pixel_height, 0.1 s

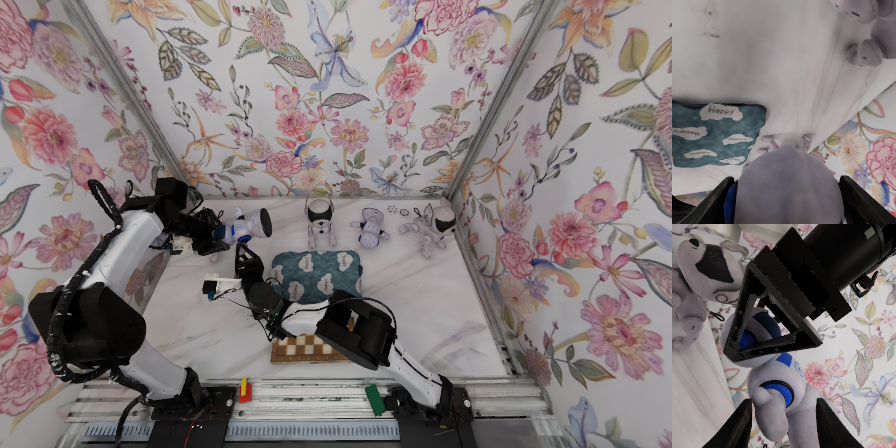R -272 589 388, -48 -19 86, 32 -95 -4, 49. L -347 600 451, 31 88 37, -42 -22 88, 77. Camera 796, 0 77 64, 100 0 0

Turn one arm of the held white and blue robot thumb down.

R242252199498500498499 L222237196500500500459
